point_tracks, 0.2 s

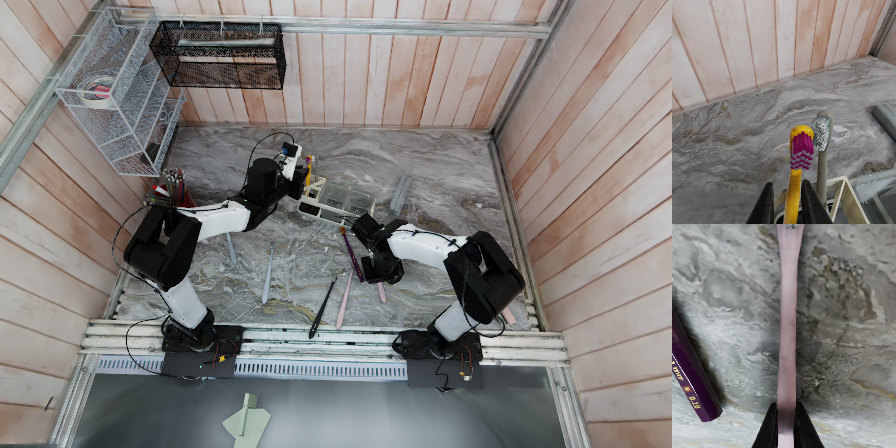R 119 151 1006, 0 50 87, 99 -15 9, 12. L -94 -152 1021, 51 -51 69, 85 44 -31, 19. Camera 961, 0 -50 -87
0: (384.0, 260.4, 0.902)
1: (373.4, 279.1, 1.004)
2: (384.4, 277.3, 1.007)
10: (276.2, 189.1, 0.938)
11: (308.6, 173.1, 1.015)
12: (297.2, 167.7, 1.027)

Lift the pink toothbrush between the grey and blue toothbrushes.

0: (386.4, 260.0, 0.888)
1: (376.7, 277.3, 0.993)
2: (383.7, 276.1, 0.995)
10: (271.5, 192.5, 0.924)
11: (304.6, 177.0, 1.003)
12: (293.0, 171.4, 1.015)
